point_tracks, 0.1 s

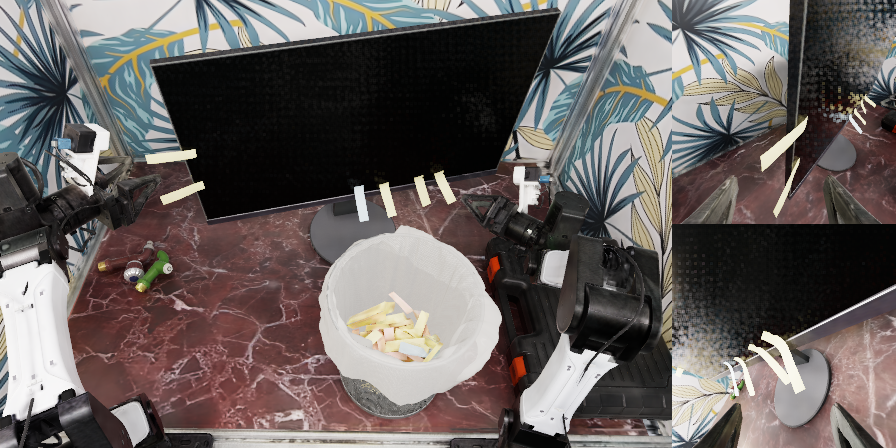R 273 -41 936, -71 -47 53, 52 17 84, 64. L -305 -81 725, 57 -52 64, 81 47 -34, 64. Camera 867, 0 -65 -76
0: (527.9, 231.9, 0.873)
1: (466.6, 198.9, 0.901)
2: (477.9, 207.4, 0.971)
10: (66.3, 210.5, 0.648)
11: (157.5, 184.0, 0.710)
12: (120.9, 160.4, 0.739)

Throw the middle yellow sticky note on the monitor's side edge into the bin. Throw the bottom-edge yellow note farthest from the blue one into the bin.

0: (524.3, 229.4, 0.882)
1: (463.4, 197.1, 0.906)
2: (473.8, 205.6, 0.979)
10: (65.7, 208.4, 0.651)
11: (158.1, 184.3, 0.709)
12: (123.6, 157.8, 0.739)
